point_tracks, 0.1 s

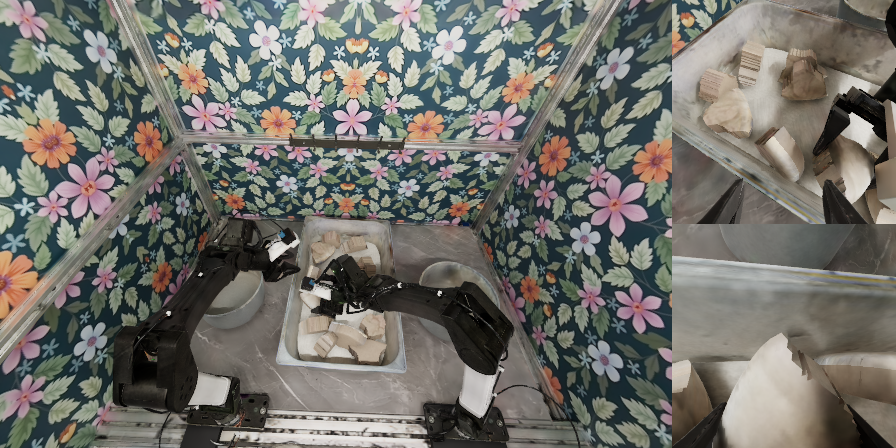R -58 232 825, -69 32 65, 13 -83 55, 73. L -129 114 784, 71 17 68, 42 68 -60, 52. Camera 865, 1 -69 -72
0: (344.8, 292.7, 0.747)
1: (314.7, 313.6, 0.800)
2: (319.8, 284.4, 0.851)
10: (255.0, 259.6, 0.701)
11: (296.3, 272.2, 0.762)
12: (288.5, 253.5, 0.805)

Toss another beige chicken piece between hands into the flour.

0: (344.8, 292.7, 0.747)
1: (314.7, 313.5, 0.800)
2: (319.7, 284.5, 0.851)
10: (258.7, 257.1, 0.708)
11: (299.3, 269.9, 0.769)
12: (291.6, 250.3, 0.811)
